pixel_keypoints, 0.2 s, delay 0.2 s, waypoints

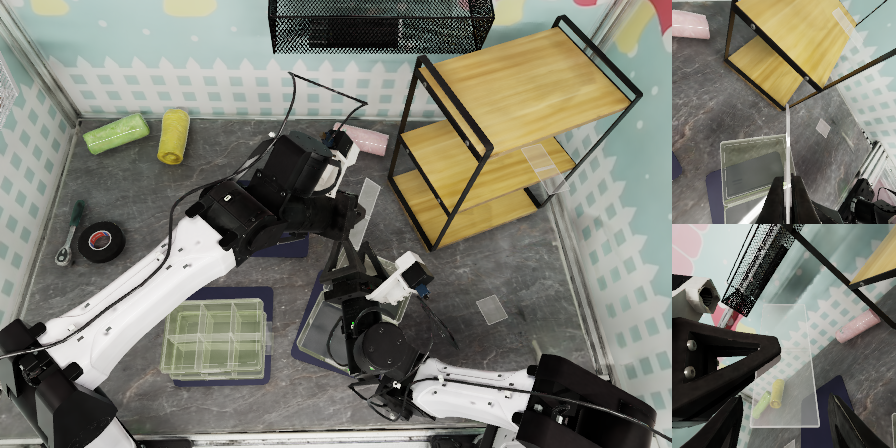R 27 35 701, -10 -91 39, 57 27 78, 62. L 30 -17 695, 63 1 78, 76 22 -61, 6. Camera 863, 4 -47 -88

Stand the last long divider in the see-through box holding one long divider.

R534667487509542485537559491 L467481501524486503514482498
